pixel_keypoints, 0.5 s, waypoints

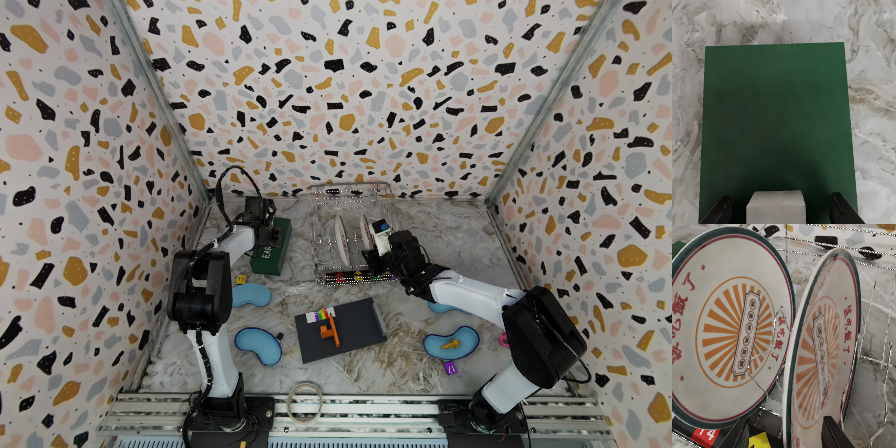R 103 80 884, -45 -21 87, 87 -31 38, 41. L -219 44 986, 5 10 99, 99 9 -6, 53. Camera 870, 2 -64 -77

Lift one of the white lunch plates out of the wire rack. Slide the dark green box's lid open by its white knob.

R559555495531536504536533486 L424516500444520501427517500
